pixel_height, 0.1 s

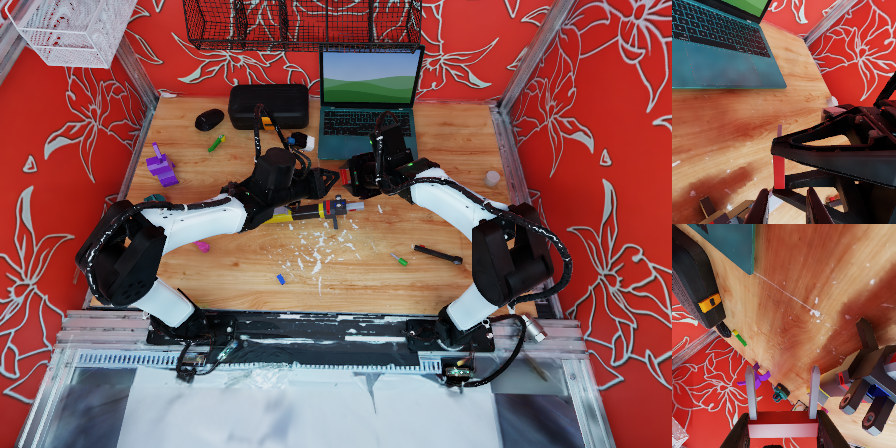R 29 729 507, -60 68 43, 18 63 -75, 39. L -6 706 490, 73 41 55, 66 -64 -40, 25. Camera 869, 1 89 46, 100 -1 0

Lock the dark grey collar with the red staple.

R346177140500500500495 L330179157498500502499
